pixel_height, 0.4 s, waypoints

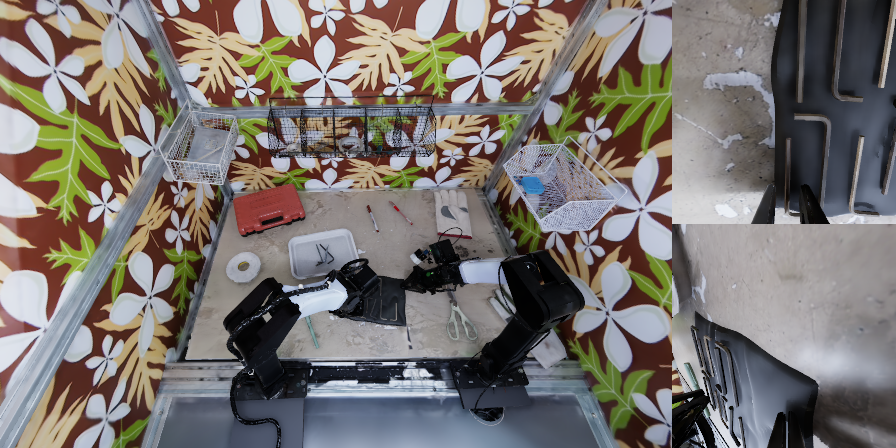R 217 876 402, -68 72 9, 72 69 -8, 0. L 21 865 322, 3 98 20, 99 0 -13, 16. Camera 892, -1 79 61, 100 2 0

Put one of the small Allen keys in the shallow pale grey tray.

R405290000496501492500 L347309022498500502499
